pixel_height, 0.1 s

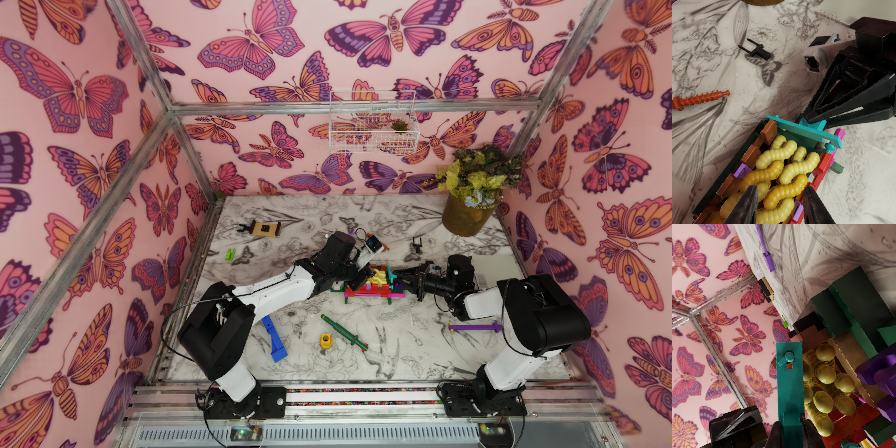R 175 793 442, -87 26 43, 1 86 -50, 9. L 85 744 434, 67 63 39, 51 -1 -86, 32. Camera 885, -1 78 63, 100 2 0

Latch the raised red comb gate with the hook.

R398276088518500499491 L369269140500500500499
